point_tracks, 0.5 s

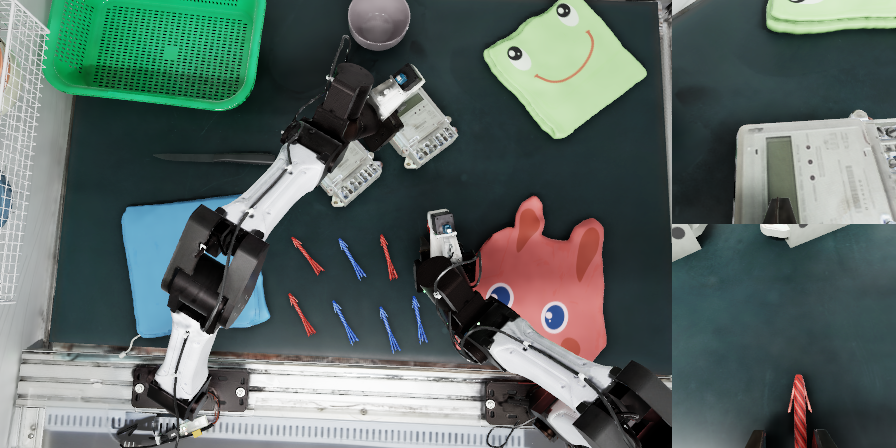R 173 33 926, -13 -58 80, 98 -18 3, 27. L 110 -205 904, 67 -34 66, 53 84 -12, 0. Camera 940, 0 -13 -99
0: (452.0, 287.1, 0.830)
1: (418.8, 244.4, 0.926)
2: (444.1, 239.7, 0.927)
10: (354.2, 121.8, 0.825)
11: (401.4, 112.5, 0.903)
12: (395.2, 103.4, 0.906)

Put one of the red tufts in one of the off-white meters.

0: (454.6, 288.2, 0.837)
1: (422.4, 245.7, 0.933)
2: (445.2, 241.3, 0.934)
10: (355.0, 126.9, 0.846)
11: (401.0, 116.5, 0.923)
12: (394.9, 107.6, 0.925)
